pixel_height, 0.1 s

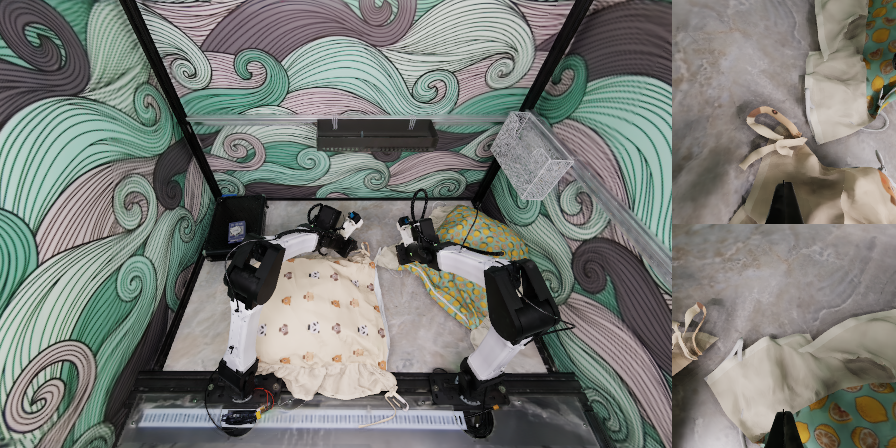R 223 787 563, -19 77 61, 96 0 29, 0. L 59 794 582, 64 71 30, 61 -24 -75, 0. Camera 866, -1 75 66, 100 1 0

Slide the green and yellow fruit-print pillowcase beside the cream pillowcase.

R408251093495508504500 L362246073500499499500
